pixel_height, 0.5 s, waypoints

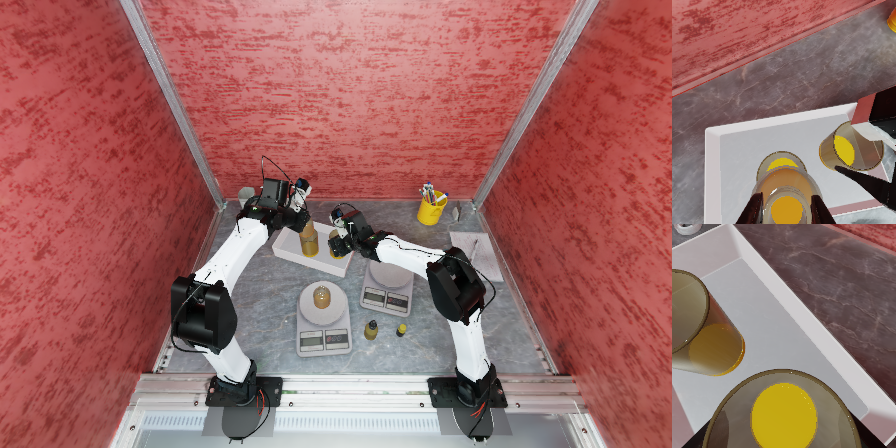R 10 776 583, -42 69 59, 81 0 58, 66. L -103 646 579, 37 68 63, 86 0 -50, 26. Camera 872, 0 76 65, 100 0 0

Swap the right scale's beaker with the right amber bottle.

R339242085499503499486 L304216226500500500486
